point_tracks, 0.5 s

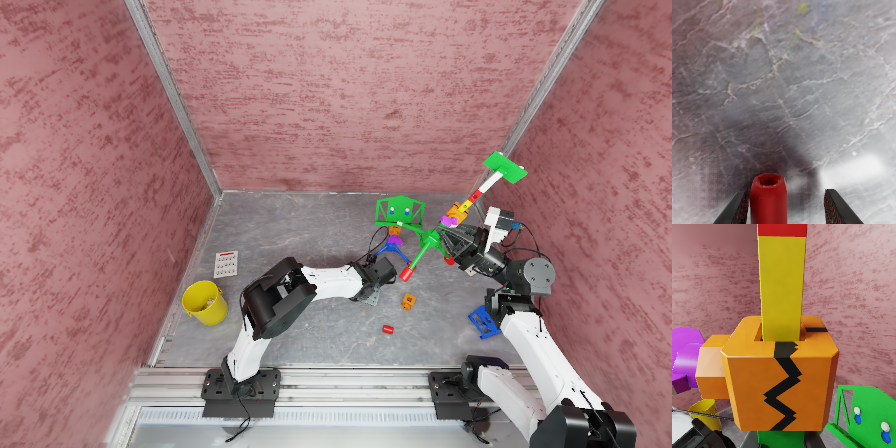R 248 8 621, -79 -60 16, 52 -51 68, 20. L 89 230 898, 10 32 94, 95 25 -19, 47. Camera 863, 3 -63 -78
0: (488.7, 259.5, 0.602)
1: (441.0, 232.1, 0.607)
2: (445.3, 223.1, 0.634)
10: (362.3, 289.4, 0.785)
11: (372.3, 295.8, 0.892)
12: (352.9, 289.7, 0.904)

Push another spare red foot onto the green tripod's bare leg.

0: (488.7, 259.5, 0.602)
1: (442.1, 229.9, 0.614)
2: (444.3, 225.2, 0.628)
10: (359.7, 290.4, 0.790)
11: (369.5, 297.3, 0.897)
12: (350.0, 291.0, 0.909)
